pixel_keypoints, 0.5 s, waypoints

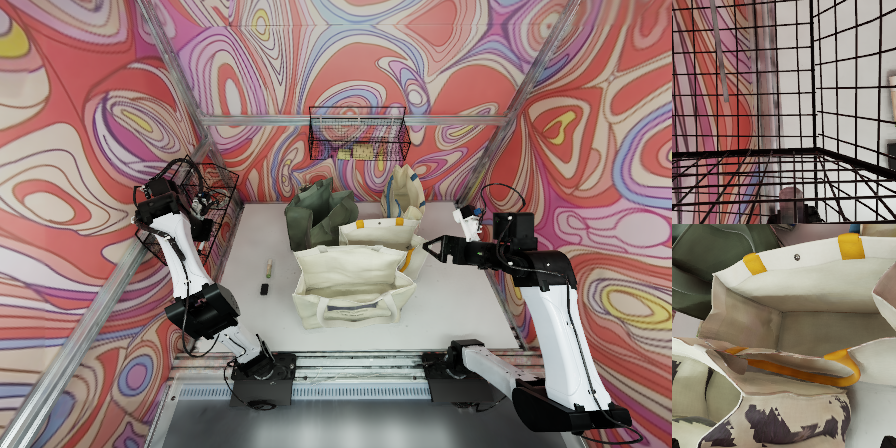R 281 65 647, -54 -4 84, 84 12 54, 92. L -416 35 743, -16 28 95, 98 14 12, 9. Camera 893, -1 -63 -77

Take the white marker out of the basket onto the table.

R647545500 L346499398372495421365496423
